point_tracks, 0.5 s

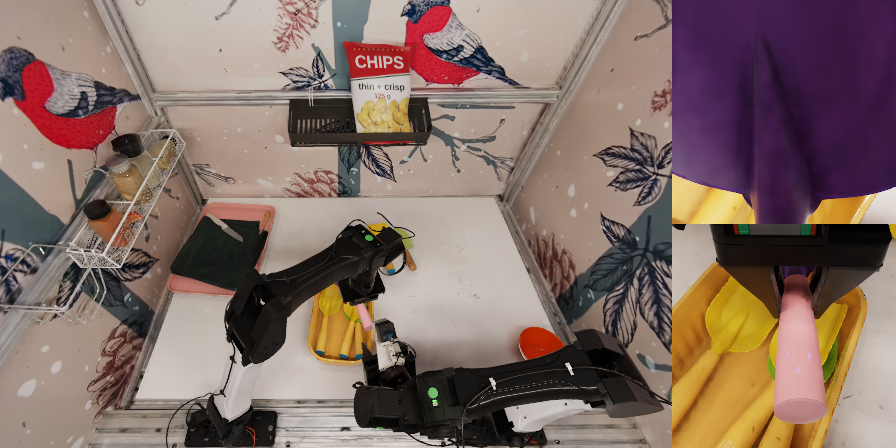R 87 266 711, -25 -32 91, 96 -21 19, 45. L 57 195 820, -1 62 78, 96 -21 18, 16. Camera 874, -1 -65 -76
0: (399.1, 387.6, 0.601)
1: (361.6, 349.1, 0.704)
2: (389.3, 340.7, 0.717)
10: (362.1, 277.5, 0.726)
11: (365.3, 299.0, 0.823)
12: (351.7, 302.6, 0.816)

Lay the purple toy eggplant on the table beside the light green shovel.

0: (399.1, 386.5, 0.606)
1: (362.6, 348.1, 0.710)
2: (390.7, 339.5, 0.721)
10: (361.9, 277.1, 0.724)
11: (361.8, 299.0, 0.821)
12: (354.4, 301.0, 0.817)
